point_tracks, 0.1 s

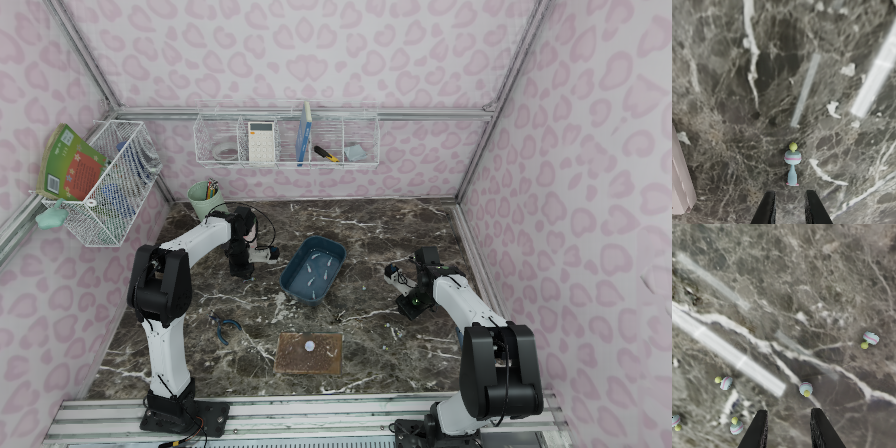R 197 240 871, -20 49 85, 78 -44 44, 28. L -284 159 962, -1 66 75, 29 72 -63, 21. Camera 877, 0 -64 -76
0: (423.0, 295.4, 0.769)
1: (398.8, 312.4, 0.860)
2: (410.3, 302.9, 0.881)
10: (237.6, 251.4, 0.873)
11: (247.0, 279.4, 0.950)
12: (245.6, 268.9, 0.975)

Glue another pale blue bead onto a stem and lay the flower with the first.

0: (422.6, 297.7, 0.781)
1: (400.2, 313.4, 0.875)
2: (412.1, 304.0, 0.894)
10: (236.0, 241.3, 0.829)
11: (248.5, 271.7, 0.905)
12: (243.8, 262.2, 0.929)
